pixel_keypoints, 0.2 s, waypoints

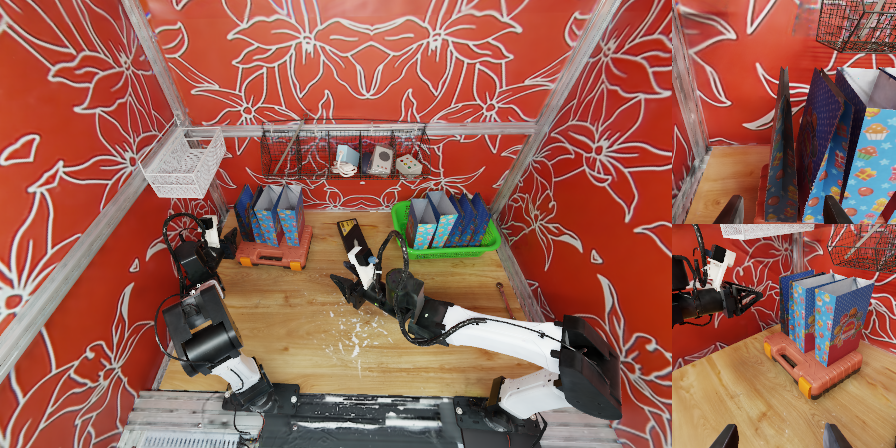R 13 120 713, -76 -36 54, 64 -52 56, 50. L -343 22 889, 13 -67 73, 99 6 -12, 43. Camera 881, -2 -67 -74

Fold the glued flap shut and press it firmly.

done
